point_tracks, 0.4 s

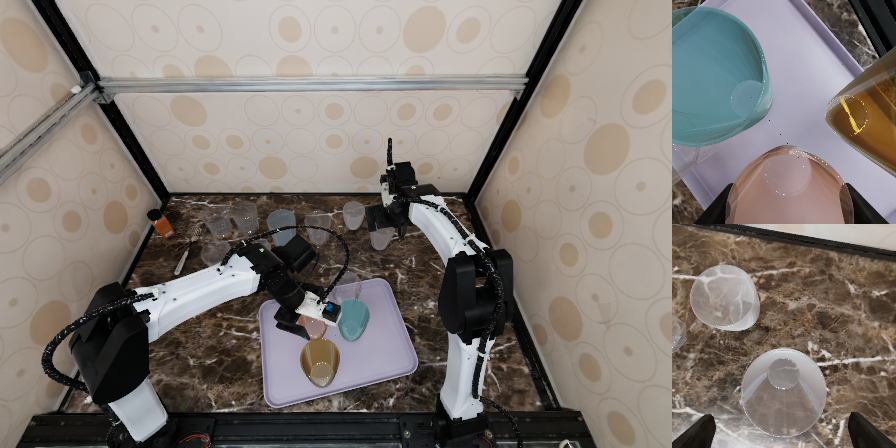R 146 -10 870, -10 18 98, 98 -13 13, 93. L -55 233 713, 43 70 57, -43 71 -55, 74. Camera 798, 1 -64 -77
0: (398.5, 211.5, 0.752)
1: (367.2, 223.1, 0.862)
2: (404.2, 218.0, 0.877)
10: (287.0, 292.6, 0.645)
11: (303.6, 339.2, 0.687)
12: (322.2, 304.3, 0.739)

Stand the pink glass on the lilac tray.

0: (398.5, 211.5, 0.752)
1: (367.1, 223.1, 0.862)
2: (404.2, 218.0, 0.877)
10: (287.2, 294.8, 0.643)
11: (304.4, 342.2, 0.681)
12: (322.3, 308.8, 0.733)
